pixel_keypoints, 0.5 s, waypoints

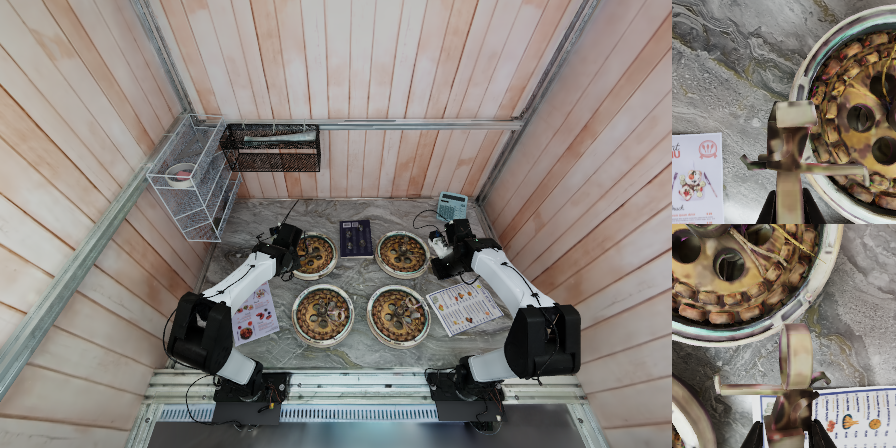R 339 155 892, -3 39 92, 96 -24 14, 24. L -175 135 922, -15 20 97, 95 -25 20, 10. Camera 907, -2 -64 -77

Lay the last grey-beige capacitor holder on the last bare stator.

R599534544582549542587548538 L461553511466555509460557512
